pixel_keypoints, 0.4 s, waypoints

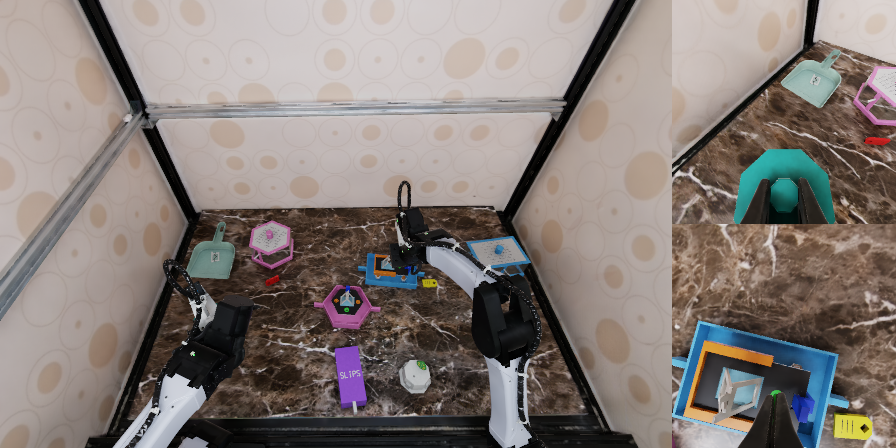R 196 101 1022, -6 23 97, 99 -9 9, 2. L -291 209 779, -51 -17 84, 81 -43 40, 18. Camera 907, -1 -67 -74

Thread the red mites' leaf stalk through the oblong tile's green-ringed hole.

R575545510562553510566552509 L386671500378632495370639505
